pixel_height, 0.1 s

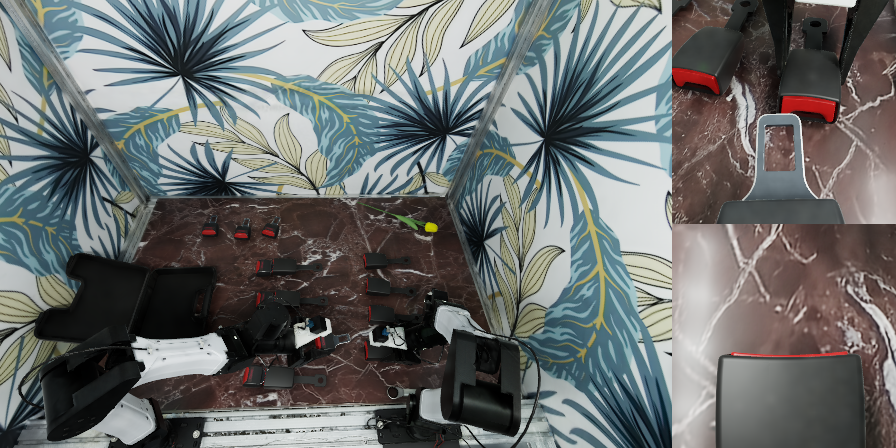R 160 866 251, -64 77 -2, -4 0 100, 49. L -3 803 249, 84 52 15, 18 -2 -98, 53. Camera 894, 3 79 61, 100 -4 0

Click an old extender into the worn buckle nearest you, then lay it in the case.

R383349021500501500457 L313336101495479503459
